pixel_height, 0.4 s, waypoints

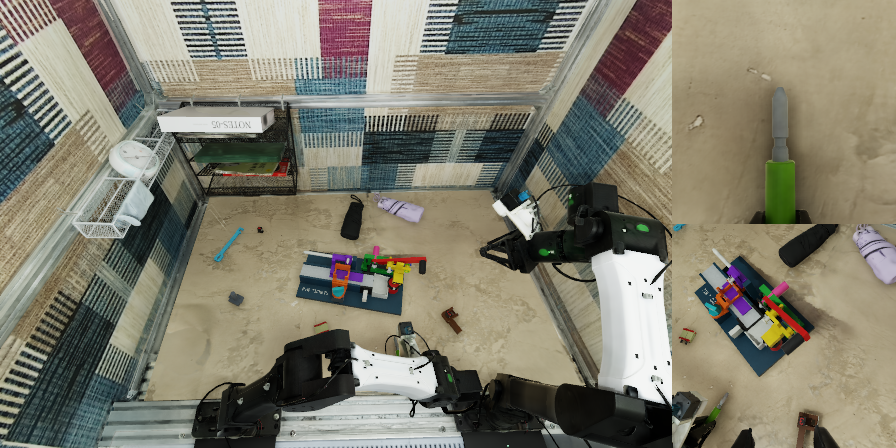R 320 542 372, -56 70 45, 76 21 61, 32. L 160 837 219, -8 86 50, 99 2 12, 13. Camera 863, -1 78 63, 100 1 0

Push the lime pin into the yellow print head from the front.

R490249320500500500501 L412320108502527495495
